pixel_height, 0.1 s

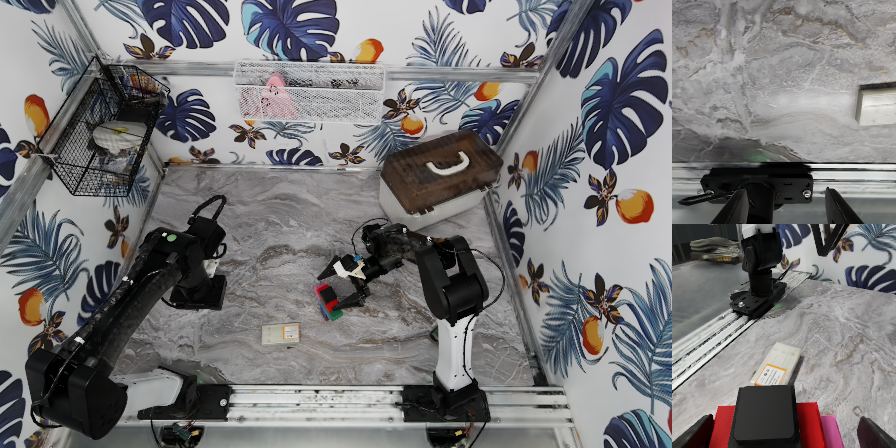R 4 828 363, -87 24 -43, -44 0 90, 86. L -271 775 303, -2 100 -5, 100 2 -1, 49. Camera 946, 2 82 57, 100 -2 0

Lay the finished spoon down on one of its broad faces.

R330297116499494498498 L208306170500500500501
